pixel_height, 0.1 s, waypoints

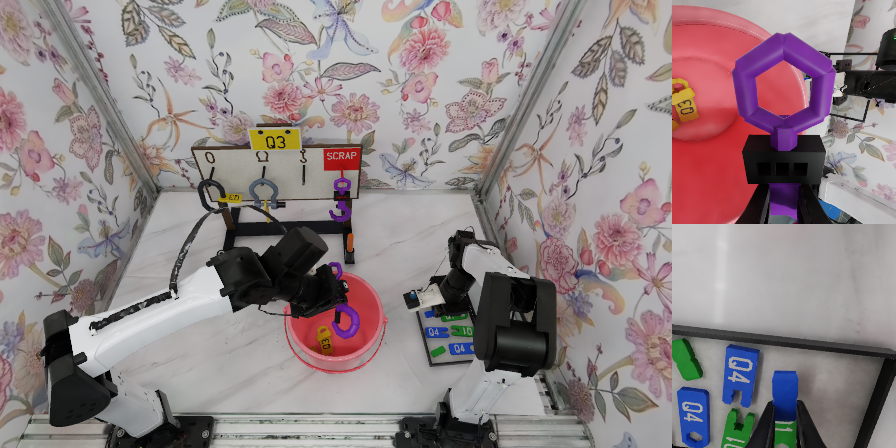R 269 832 405, -14 99 -6, -20 3 98, 15. L 9 634 331, 62 76 19, 76 -64 14, 20. Camera 880, 1 77 64, 100 -1 0

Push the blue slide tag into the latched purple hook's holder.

R439308058503502499485 L338301246501499499480
